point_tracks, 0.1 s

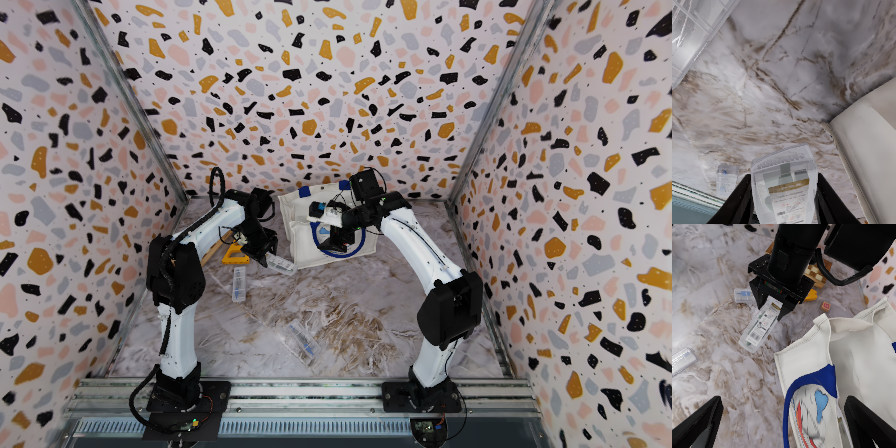R -36 21 793, -74 29 61, 2 -89 45, 88. L -216 110 918, 19 70 69, 49 -67 55, 42. Camera 884, 2 -65 -76
0: (357.0, 218.8, 0.721)
1: (322.0, 249.9, 0.769)
2: (323.7, 214.5, 0.818)
10: (254.2, 233.0, 0.835)
11: (274.5, 251.3, 0.935)
12: (262.5, 265.6, 0.901)

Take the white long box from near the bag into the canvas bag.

0: (356.2, 235.7, 0.708)
1: (317.9, 265.5, 0.748)
2: (323.6, 230.9, 0.809)
10: (250.3, 230.1, 0.756)
11: (271.5, 250.3, 0.856)
12: (265.3, 264.5, 0.823)
